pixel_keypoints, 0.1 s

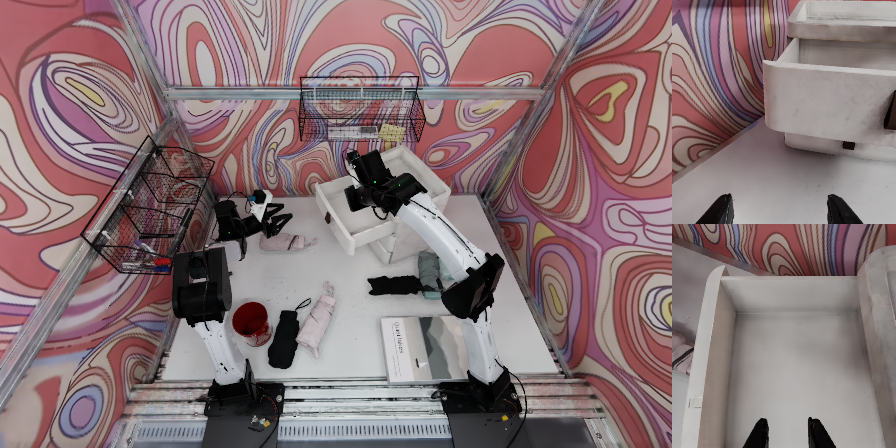R 57 -85 845, -26 -9 96, 92 -34 21, 21. L -165 -39 928, 81 -39 44, 59 62 -53, 48. Camera 882, 0 -64 -77

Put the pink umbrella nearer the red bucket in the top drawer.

R530473412501474421530467432 L414504500455492497443472503
